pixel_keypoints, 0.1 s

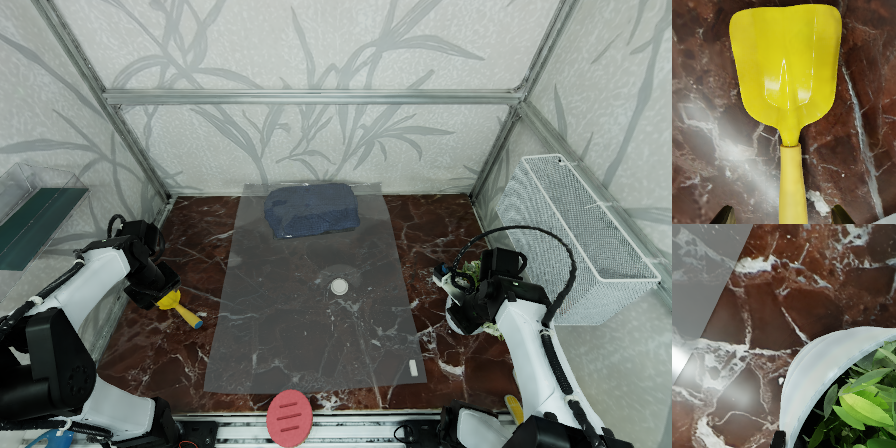R 292 212 713, -3 38 92, 83 -50 24, 6. L -441 187 768, -13 56 82, 61 -61 51, 47. Camera 800, 0 -64 -77

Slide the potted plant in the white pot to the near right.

R653637486624641495630635491 L312578499341594497319619502
